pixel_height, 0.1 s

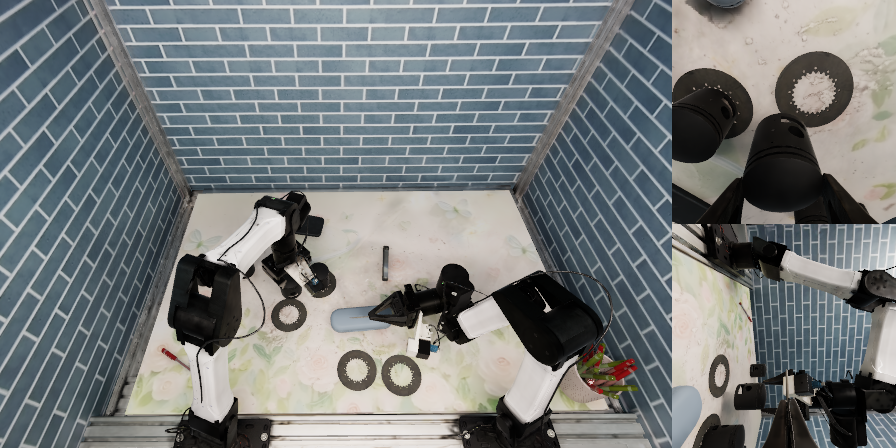R 84 732 343, -97 1 -23, -1 -100 1, 2. L -122 779 469, -1 100 -2, -71 -2 -70, 56. Camera 889, 0 77 64, 100 0 0

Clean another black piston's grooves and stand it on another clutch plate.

R375315157500500500498 L302294135501530500459
